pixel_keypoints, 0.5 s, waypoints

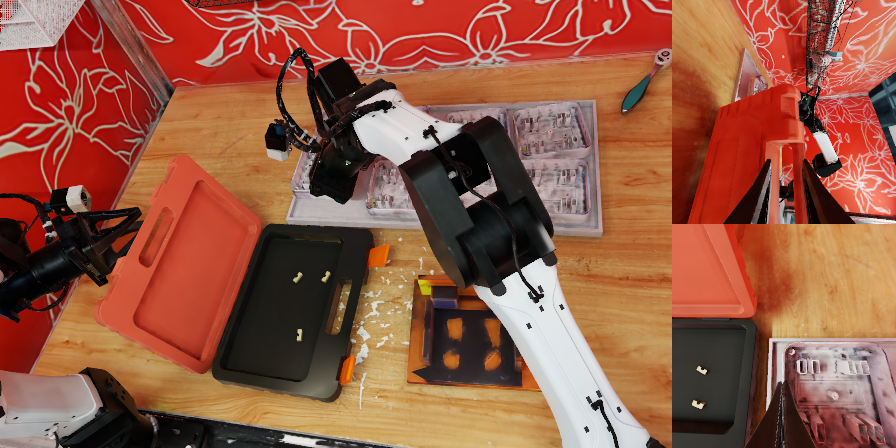R -31 -55 860, -42 41 81, 23 -81 53, 2. L -278 -2 741, 83 -49 25, -7 -54 -84, 32. Camera 705, -26 -56 -79

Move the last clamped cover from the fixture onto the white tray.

R517395516482457515485444512 L219564500295482497310514502
